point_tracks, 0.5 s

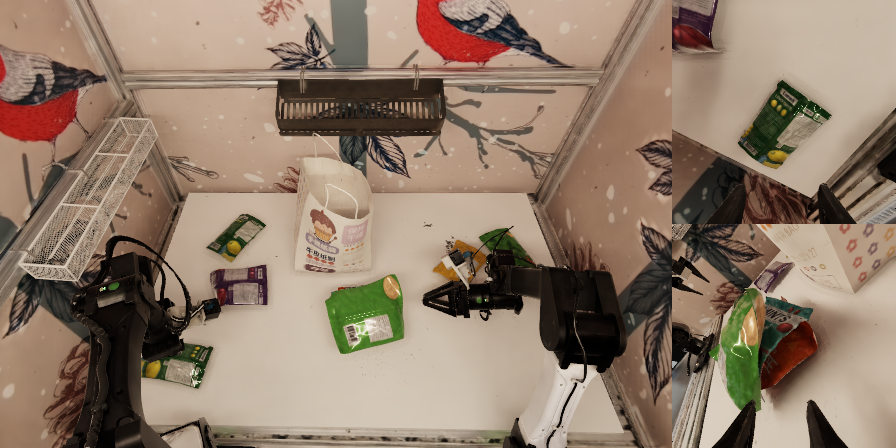R 222 180 926, -95 11 30, 28 -13 95, 37. L -333 236 792, -2 52 86, 41 79 -46, 50. Camera 909, -2 -64 -77
0: (482.4, 296.7, 0.891)
1: (428.3, 303.2, 0.900)
2: (429.6, 295.8, 0.953)
10: (149.7, 322.2, 0.689)
11: (176.3, 356.1, 0.776)
12: (169.0, 324.4, 0.808)

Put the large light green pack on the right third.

0: (471.4, 297.4, 0.897)
1: (419.0, 302.7, 0.888)
2: (417.9, 295.9, 0.945)
10: (149.6, 322.2, 0.689)
11: (176.3, 356.1, 0.776)
12: (169.0, 324.2, 0.808)
